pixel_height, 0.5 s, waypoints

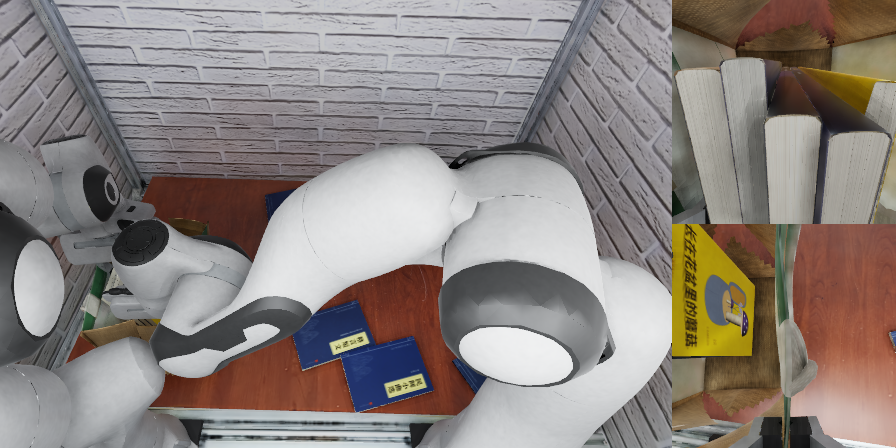R -267 663 312, -12 99 11, 99 11 9, 4. L -410 678 419, 12 94 -32, 99 -11 5, 57. Camera 891, 2 78 63, 100 -3 0

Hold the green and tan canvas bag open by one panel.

R185316227500500500496 L131270214500500501510
